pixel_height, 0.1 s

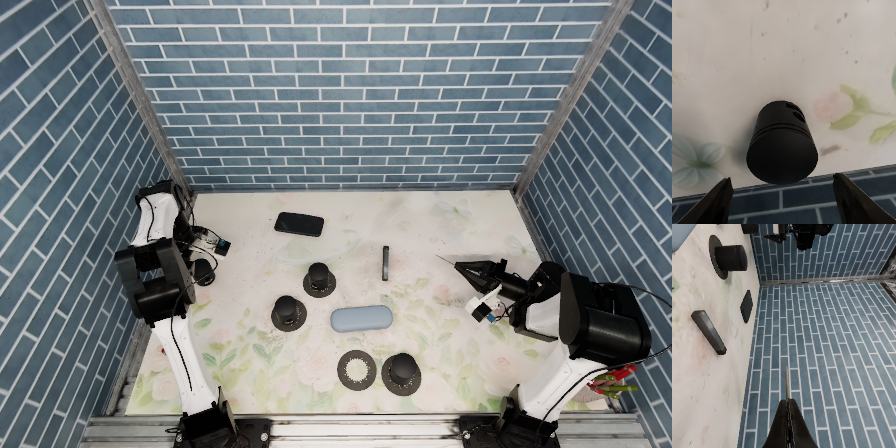R 302 731 467, -88 0 47, 0 -100 1, 2. L -387 799 533, 0 100 -2, -13 -2 -99, 73. Camera 889, 0 77 64, 100 0 0

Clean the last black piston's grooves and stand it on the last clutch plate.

R461267159500500500498 L196262084501499500501
